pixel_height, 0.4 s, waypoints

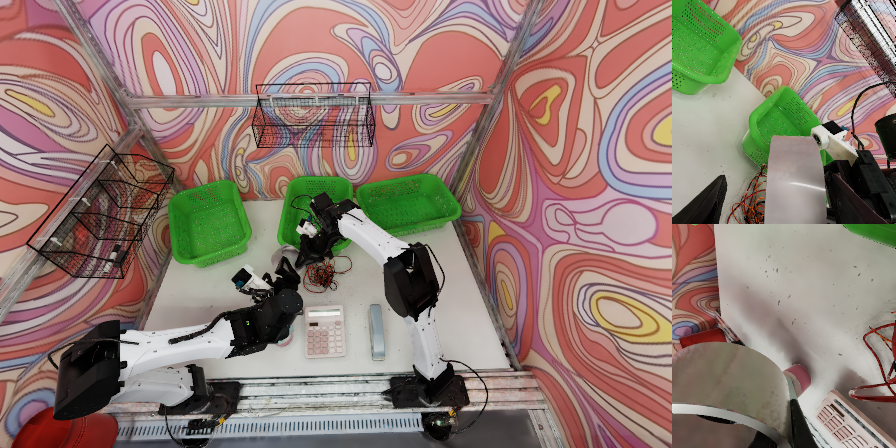R -117 714 436, -66 71 -24, 66 70 25, 9. L -173 663 388, -16 17 97, 69 -68 24, 74. Camera 881, -1 77 64, 100 1 0

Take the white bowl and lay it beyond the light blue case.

R300264167500500500491 L277269220500499499501
